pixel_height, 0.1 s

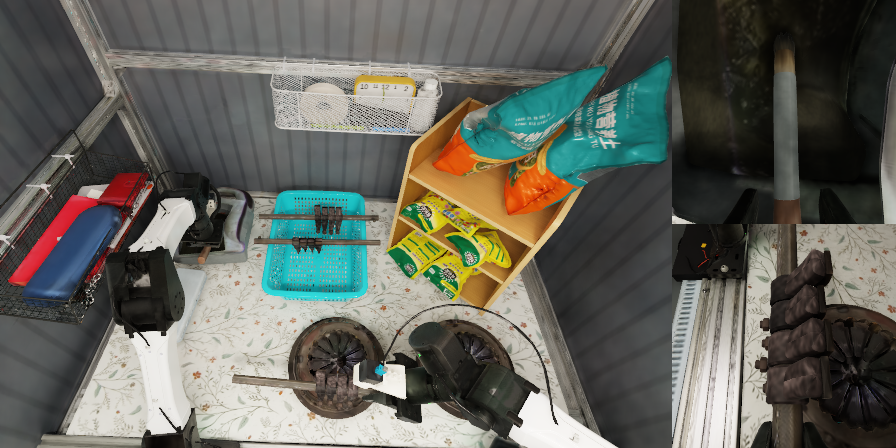R 77 700 155, -74 67 5, 8 1 100, 16. L -343 797 562, -13 97 23, 99 12 4, 35. Camera 871, 2 78 62, 100 -2 0

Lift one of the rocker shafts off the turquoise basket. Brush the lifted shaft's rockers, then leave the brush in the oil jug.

R369395154500500500484 L206237114503499500501
